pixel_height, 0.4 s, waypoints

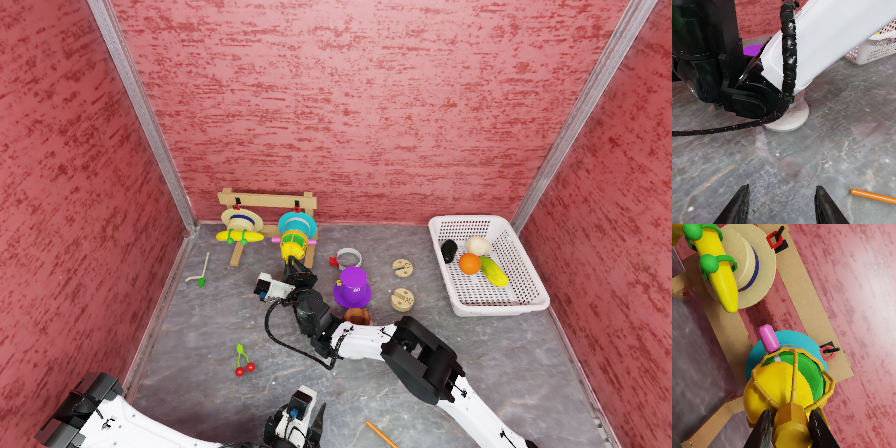R -111 727 553, -33 -10 94, 41 -91 5, 20. L -35 717 201, 40 35 85, 90 1 -43, 36. Camera 888, 1 72 69, 100 -2 0

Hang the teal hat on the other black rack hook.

R291262163500500500550 L312405171500500500499
